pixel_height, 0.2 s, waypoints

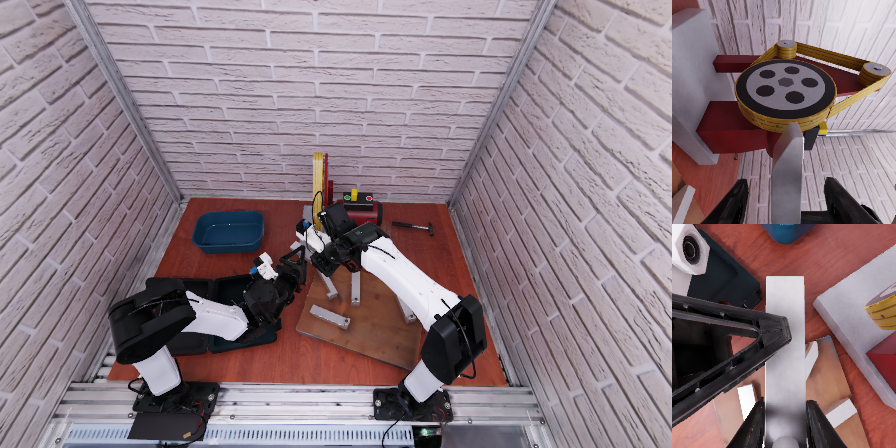R -22 677 440, -41 85 32, 58 -3 81, 27. L -72 691 463, 40 -5 92, -3 -100 -4, 54. Camera 887, 3 76 65, 100 -3 0

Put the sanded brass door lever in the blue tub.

R320260210501499500473 L303256195499501501499
